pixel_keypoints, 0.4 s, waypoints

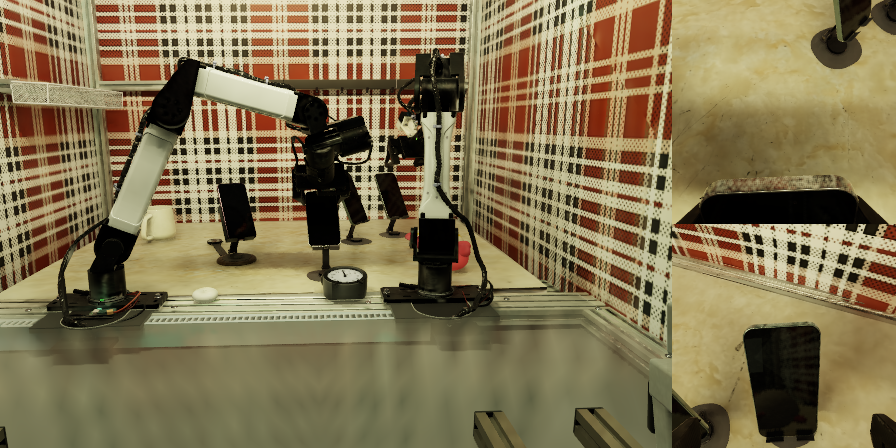R 185 -169 1389, -35 40 84, 91 -6 41, 89. L -33 -55 1126, -1 54 84, 100 -5 4, 71. Camera 338, -1 -98 -21

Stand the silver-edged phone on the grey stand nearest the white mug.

R588374500 L486416504501465505468465504
